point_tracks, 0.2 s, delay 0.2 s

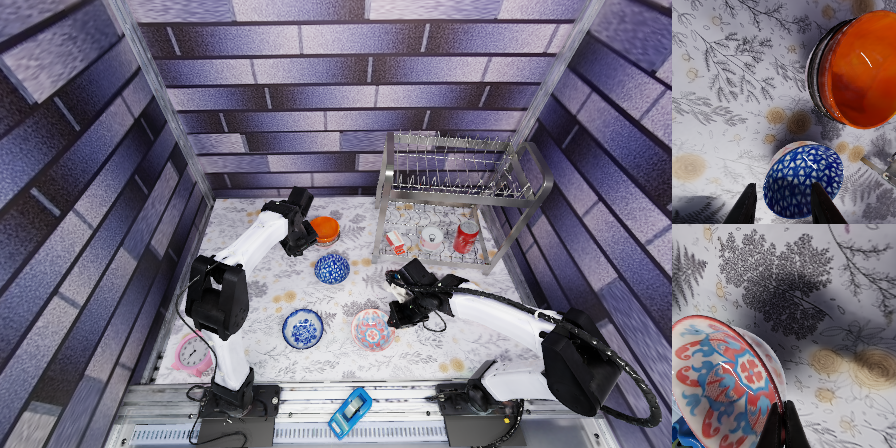R 157 278 821, -43 57 70, 86 3 50, 4. L -97 72 906, 13 39 91, 81 -57 12, 37. Camera 884, -1 -64 -77
0: (418.0, 306.4, 0.737)
1: (388.2, 322.8, 0.815)
2: (394.6, 321.7, 0.827)
10: (294.9, 233.2, 0.797)
11: (312.4, 241.7, 0.910)
12: (297.3, 252.3, 0.903)

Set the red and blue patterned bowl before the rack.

0: (431.4, 297.8, 0.743)
1: (398.9, 311.3, 0.825)
2: (404.2, 311.1, 0.835)
10: (284.1, 250.0, 0.772)
11: (306.6, 258.7, 0.880)
12: (289.6, 267.3, 0.879)
